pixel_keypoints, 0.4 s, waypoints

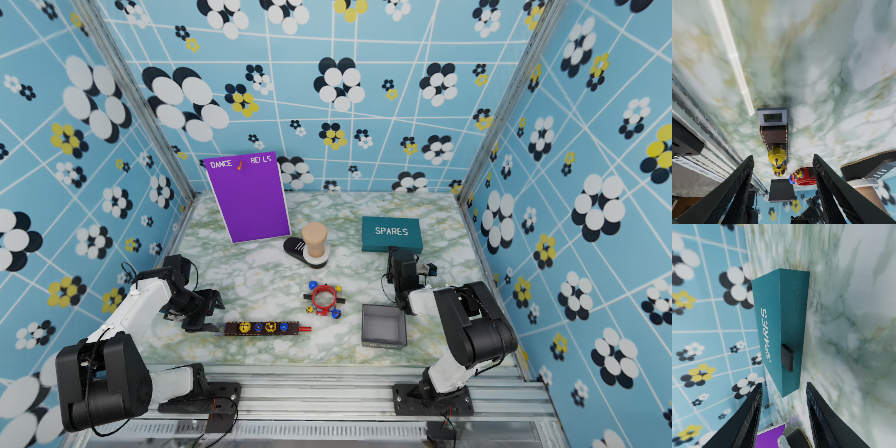R 199 109 950, 5 -37 93, -3 93 37, 44. L -340 272 816, 32 57 76, 0 -80 60, 62. Camera 880, 0 -63 -78

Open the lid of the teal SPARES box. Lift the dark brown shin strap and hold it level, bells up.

R565577500560538502558559498 L352622495386628490379665492
